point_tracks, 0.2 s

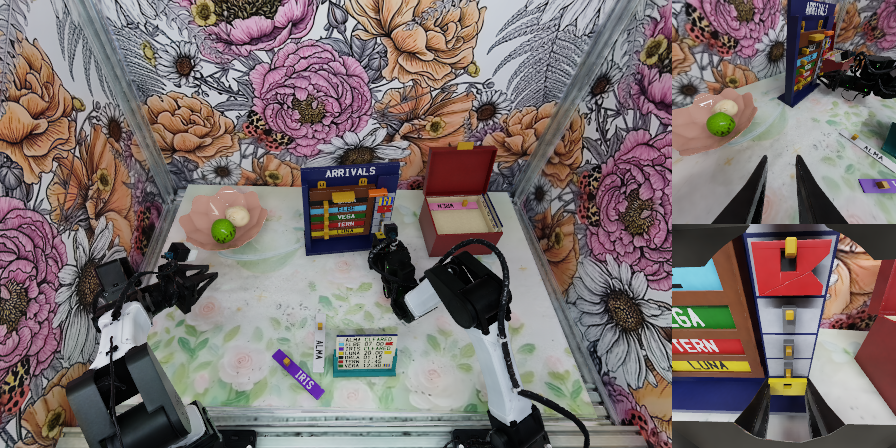R 129 37 1051, -13 -68 72, 99 -9 9, 35. L -287 111 831, 61 -30 73, 75 51 -41, 26. Camera 887, 2 -65 -76
0: (391.6, 269.8, 0.965)
1: (372.0, 238.1, 1.049)
2: (391.1, 236.2, 1.054)
10: (156.3, 297.4, 0.743)
11: (214.2, 279.3, 0.821)
12: (201.8, 267.7, 0.840)

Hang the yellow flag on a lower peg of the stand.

0: (391.9, 269.4, 0.964)
1: (373.0, 237.4, 1.047)
2: (390.7, 235.7, 1.052)
10: (156.3, 297.3, 0.743)
11: (214.3, 279.3, 0.821)
12: (201.7, 267.5, 0.840)
